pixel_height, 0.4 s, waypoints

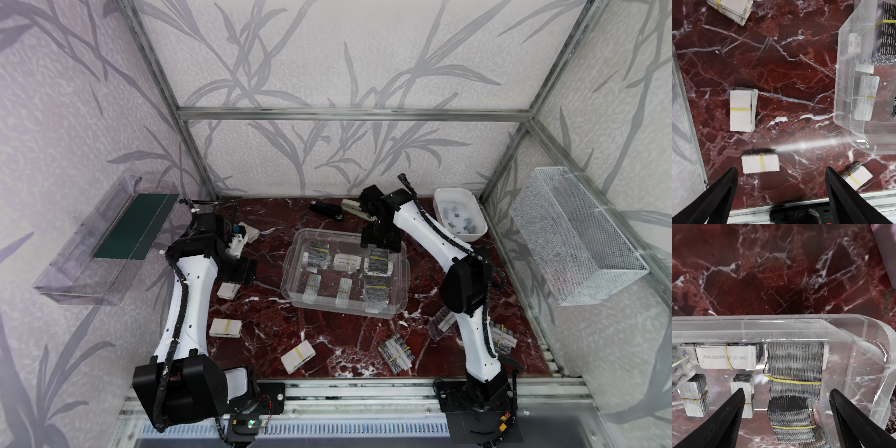R 141 754 514, -1 99 13, 99 3 -15, 73. L -261 696 385, 4 95 30, 99 0 -13, 79. Camera 883, 1 77 63, 100 -1 0

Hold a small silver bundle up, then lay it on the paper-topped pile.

R351256138524507495489 L239275188500500500501
